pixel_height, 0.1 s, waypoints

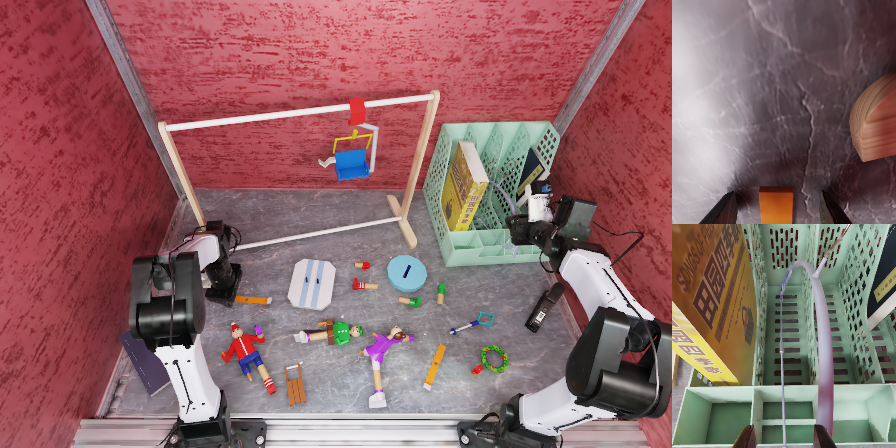R 466 676 570, -5 56 83, 100 0 6, 29. L -271 875 457, 1 100 0, 9 0 100, 47. Camera 890, 1 77 63, 100 -2 0

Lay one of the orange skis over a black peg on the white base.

R516221214500499500501 L231296015501502500457
